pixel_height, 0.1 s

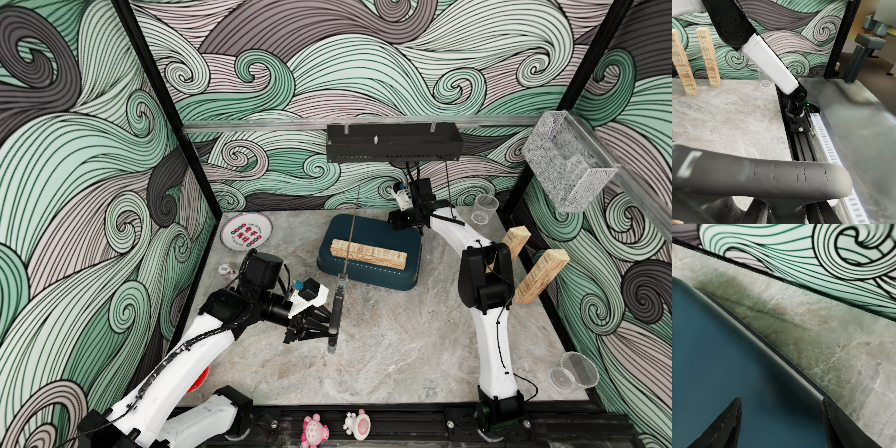R 188 788 726, -30 76 58, 91 5 41, 60. L -27 621 272, 94 29 -20, -16 -13 -98, 27. Camera 897, -2 74 67, 100 3 0

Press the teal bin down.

R399212118507521497501 L333327276500500500473
